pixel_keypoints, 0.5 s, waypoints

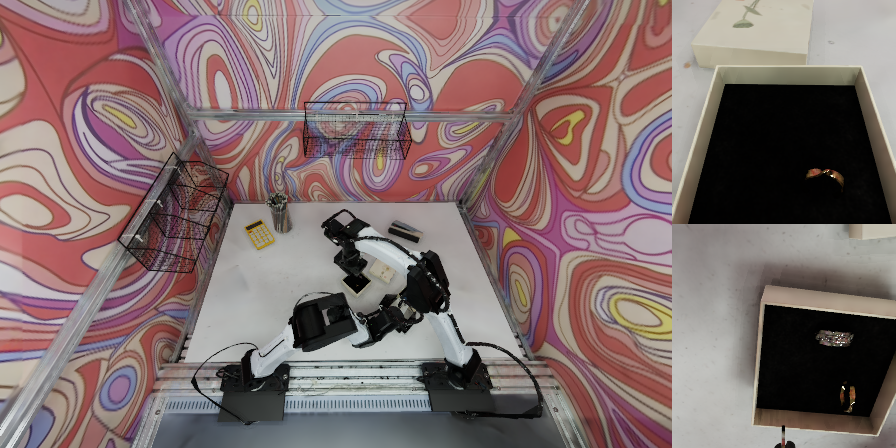R 50 178 916, 0 63 77, 77 49 -40, 1. L 250 298 911, 68 -21 71, 67 59 -46, 82. Camera 907, 0 -63 -78

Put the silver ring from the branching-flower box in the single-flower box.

R515549516512574512515577517 L551645502577635505558608499
